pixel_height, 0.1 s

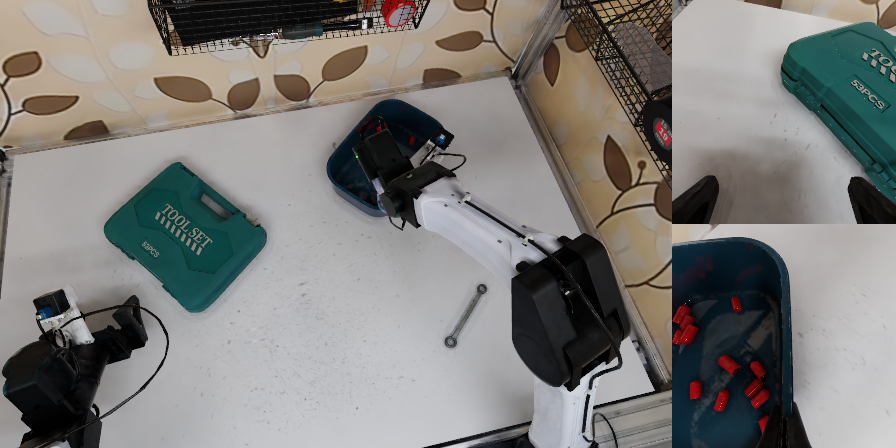R 157 715 395, 32 76 56, 80 10 -59, 3. L -373 721 151, -13 53 84, 96 -16 25, 94. Camera 774, 1 92 40, 100 -1 0

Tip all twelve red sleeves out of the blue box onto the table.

R414184059496499501497
